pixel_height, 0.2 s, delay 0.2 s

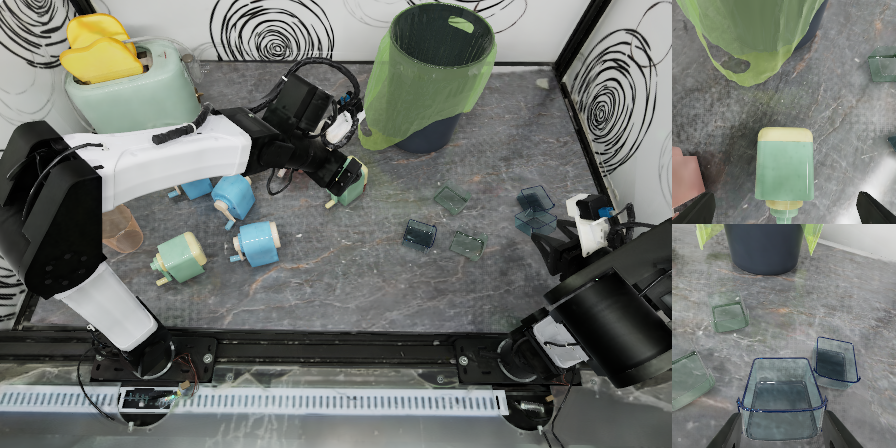R 381 620 332, -35 46 82, 90 -7 42, 53. L 4 578 458, 48 76 44, 68 -1 -73, 92. Camera 703, 0 87 49, 100 0 0

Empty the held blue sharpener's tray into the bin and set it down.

R543235079500500509496 L338162125500500500501
